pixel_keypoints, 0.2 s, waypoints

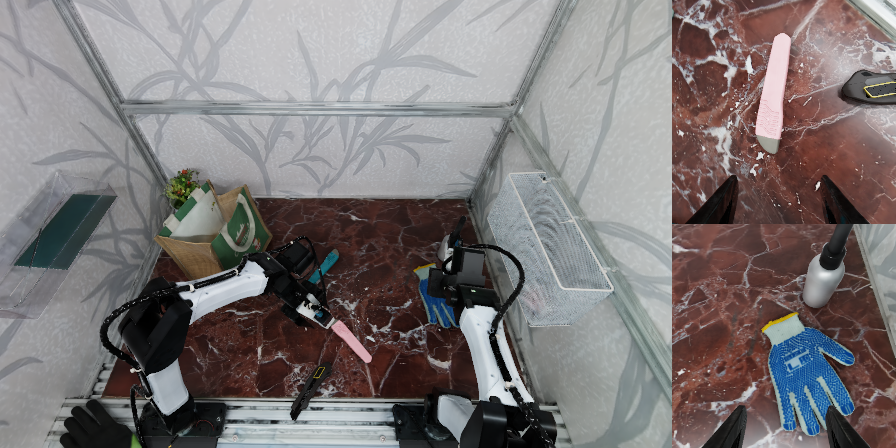R 286 147 864, 8 -1 100, 99 11 -8, 58. L -49 246 875, 51 65 56, -61 74 -30, 58. Camera 929, 0 -63 -78

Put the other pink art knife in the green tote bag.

R620596500592580500622585500 L474590529482652508504620520
